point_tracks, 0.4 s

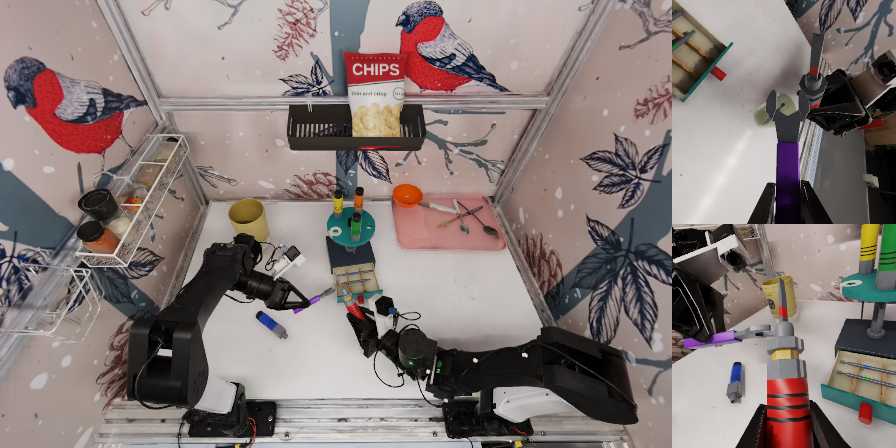R 48 221 763, -69 -44 58, 72 -36 59, 26. L -79 190 755, 87 41 29, 32 -1 -95, 15. Camera 885, 0 -65 -76
0: (394.7, 346.8, 0.694)
1: (349.1, 319.4, 0.750)
2: (362.0, 309.3, 0.777)
10: (257.2, 284.9, 0.721)
11: (305.3, 304.1, 0.738)
12: (302.0, 300.7, 0.772)

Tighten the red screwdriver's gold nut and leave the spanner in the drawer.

0: (403.5, 373.9, 0.658)
1: (361.3, 334.7, 0.718)
2: (366.9, 331.6, 0.732)
10: (258.5, 291.8, 0.724)
11: (302.3, 312.5, 0.763)
12: (300.7, 308.3, 0.781)
